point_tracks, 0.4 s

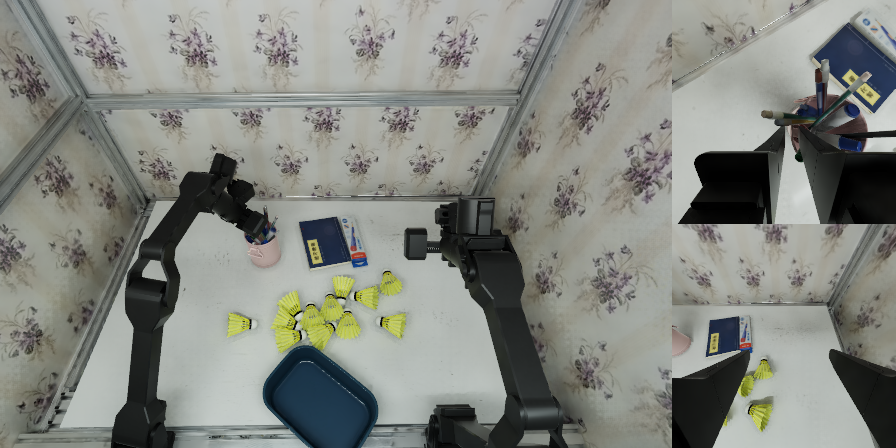R 229 28 754, 0 -17 99, 100 0 0, 86. L -254 -4 990, 21 34 92, 84 41 -35, 14. Camera 889, 1 -64 -77
0: (461.3, 250.7, 0.636)
1: (417.2, 236.9, 0.754)
2: (466.2, 237.1, 0.754)
10: (225.3, 206.5, 0.880)
11: (251.2, 225.2, 0.984)
12: (242.1, 220.3, 0.996)

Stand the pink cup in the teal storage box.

10: (226.5, 208.3, 0.888)
11: (251.8, 227.3, 0.991)
12: (242.6, 222.3, 1.003)
